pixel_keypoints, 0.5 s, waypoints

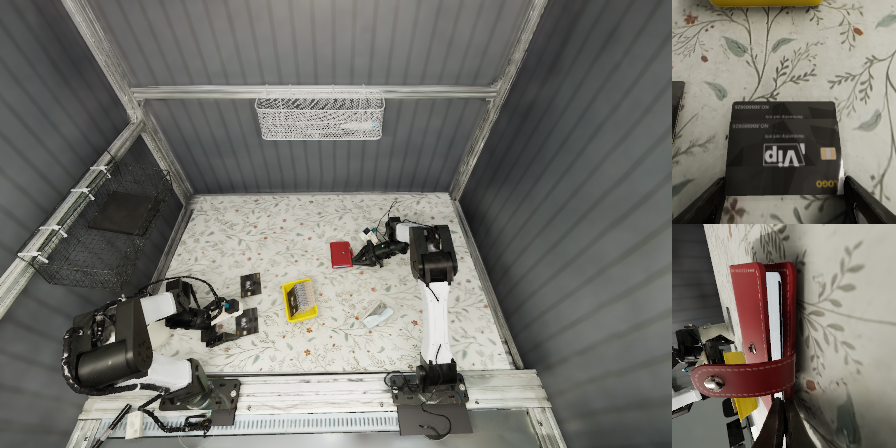R 67 136 1011, -87 38 31, 48 54 70, 0. L -317 311 873, 63 35 69, 24 76 -61, 84. Camera 886, -1 -63 -78

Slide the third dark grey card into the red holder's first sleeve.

R548539497516554498519558498 L362642500399671503399627497
